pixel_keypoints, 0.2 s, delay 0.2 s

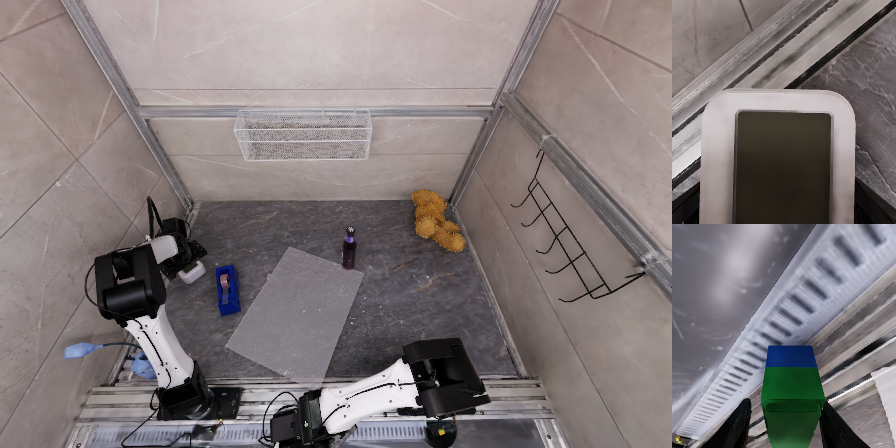R 1 480 679, 15 55 82, -61 -60 51, 51. L -541 143 976, -35 38 86, 62 -59 51, 95. Camera 866, 1 -64 -76

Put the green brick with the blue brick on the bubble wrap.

R492788503508804505493768500 L346547502366546501337578502
